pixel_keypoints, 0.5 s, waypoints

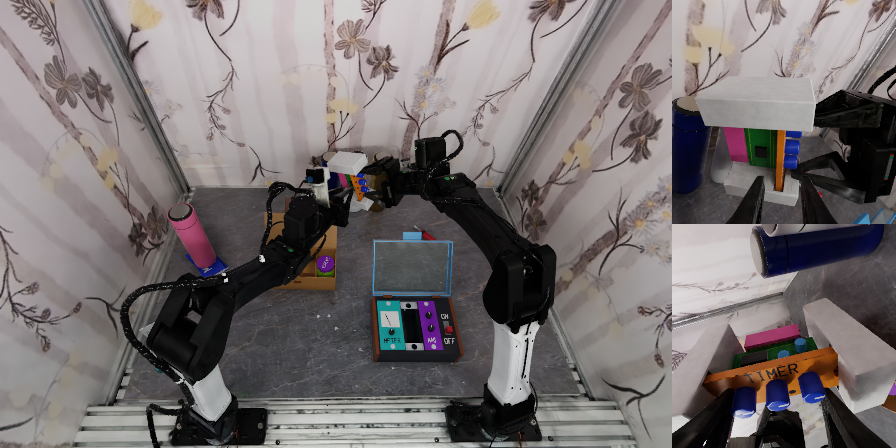R 78 -107 866, -83 -6 55, 26 83 49, 66. L 21 -78 831, 53 -63 57, 80 15 -58, 28. Camera 882, 1 -62 -78

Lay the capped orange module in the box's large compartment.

R574438499526419501532457495 L482505551517460528505455524
